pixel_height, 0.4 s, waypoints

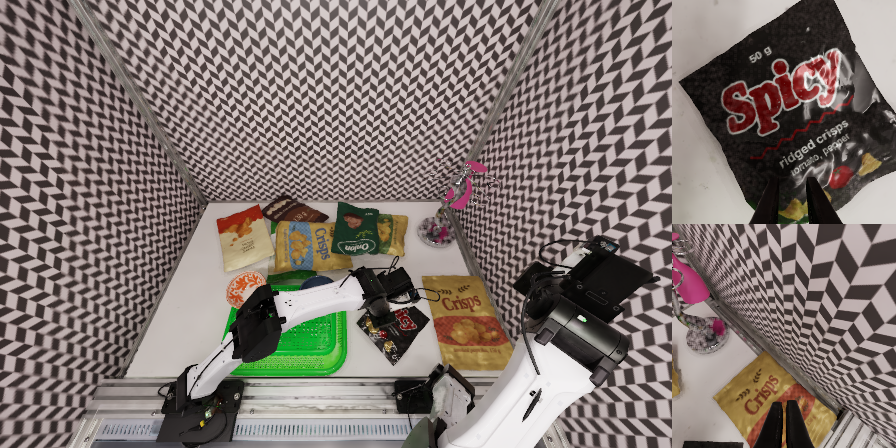R 428 447 216, 58 59 56, 70 0 -72, 2. L 138 735 245, 29 95 5, 21 -1 -98, 19. Camera 793, -1 77 64, 100 1 0

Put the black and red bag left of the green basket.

R548281345500501500499 L384317027501498502497
